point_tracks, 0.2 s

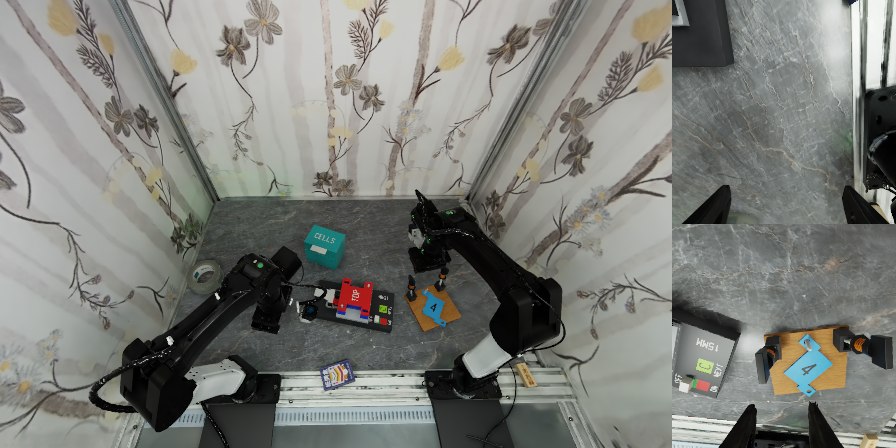R 264 137 838, 1 59 81, 98 -18 12, 36. L -164 255 759, -2 64 77, -20 75 -63, 80. Camera 908, 0 -63 -78
0: (433.0, 248.5, 0.741)
1: (413.7, 270.5, 0.835)
2: (430.9, 266.8, 0.842)
10: (269.4, 297.2, 0.667)
11: (270.5, 334.0, 0.727)
12: (282.6, 299.4, 0.790)

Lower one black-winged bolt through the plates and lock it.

0: (430.4, 248.0, 0.747)
1: (411.7, 272.3, 0.835)
2: (428.3, 267.5, 0.845)
10: (269.4, 297.2, 0.667)
11: (270.5, 334.1, 0.727)
12: (282.5, 299.4, 0.790)
